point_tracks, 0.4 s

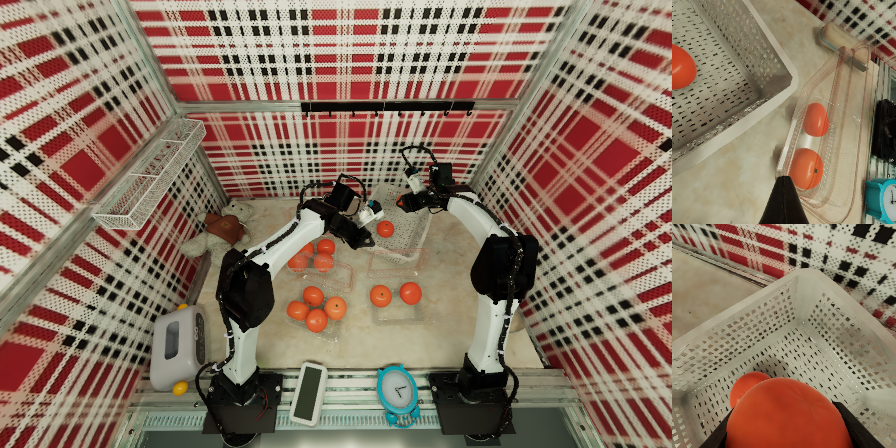R 265 -87 874, -36 -1 93, 88 -33 33, 61. L 110 61 721, 74 43 52, 36 41 -84, 0. Camera 796, 0 -64 -77
0: (428.5, 198.1, 0.762)
1: (397.0, 204.4, 0.860)
2: (413.6, 198.0, 0.887)
10: (343.5, 227.3, 0.658)
11: (372.5, 244.9, 0.712)
12: (369.4, 241.8, 0.729)

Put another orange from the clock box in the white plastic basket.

0: (421.4, 201.7, 0.830)
1: (393.2, 205.4, 0.928)
2: (407.2, 199.2, 0.953)
10: (343.5, 227.2, 0.658)
11: (372.4, 244.8, 0.712)
12: (369.4, 241.8, 0.729)
